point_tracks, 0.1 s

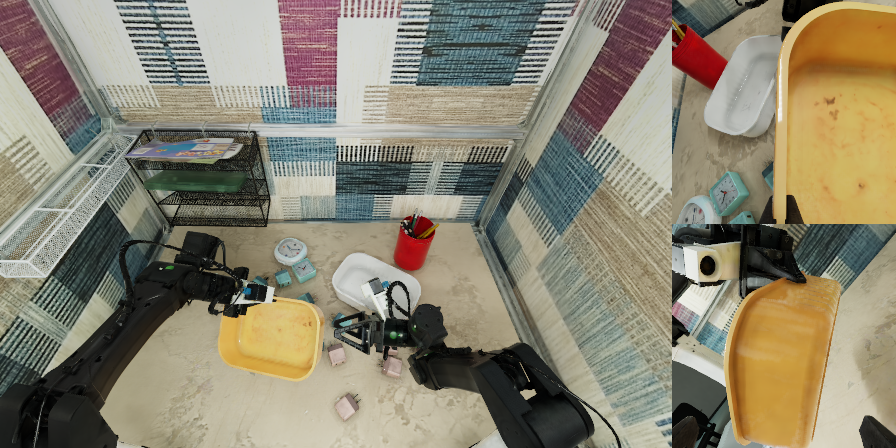R 8 230 681, -100 -7 0, -1 11 99, 92. L -148 166 701, 80 28 53, -14 95 -29, 6. Camera 840, 1 -69 -73
0: (394.4, 332.4, 0.681)
1: (340.5, 334.8, 0.625)
2: (339.3, 323.5, 0.736)
10: (217.4, 288.5, 0.638)
11: (269.5, 303.5, 0.697)
12: (271.8, 292.0, 0.705)

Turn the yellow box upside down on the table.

0: (393.3, 330.4, 0.679)
1: (339.5, 333.7, 0.621)
2: (337.7, 321.7, 0.732)
10: (215.1, 285.5, 0.633)
11: (269.0, 297.2, 0.694)
12: (270.6, 288.1, 0.699)
